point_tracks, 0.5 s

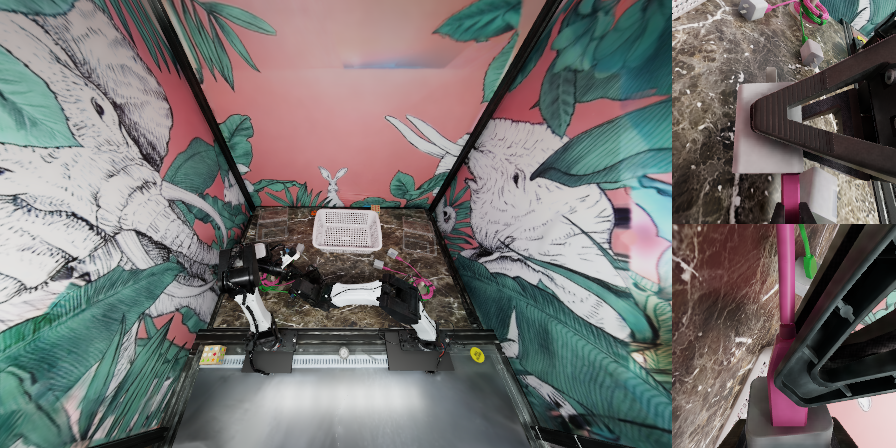R -103 210 855, -18 -36 91, -42 -81 -40, 41. L -156 227 848, 91 30 27, 16 35 -92, 8. Camera 900, 2 -63 -77
0: (315.5, 288.4, 0.745)
1: (316.3, 275.3, 0.867)
2: (310.0, 265.7, 0.843)
10: (274.3, 268.5, 0.815)
11: (301.2, 276.7, 0.835)
12: (301.2, 273.0, 0.861)

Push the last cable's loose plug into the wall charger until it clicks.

0: (317.2, 289.1, 0.735)
1: (319.3, 277.4, 0.862)
2: (310.7, 264.2, 0.829)
10: (274.3, 268.6, 0.815)
11: (301.2, 276.3, 0.839)
12: (301.2, 273.7, 0.857)
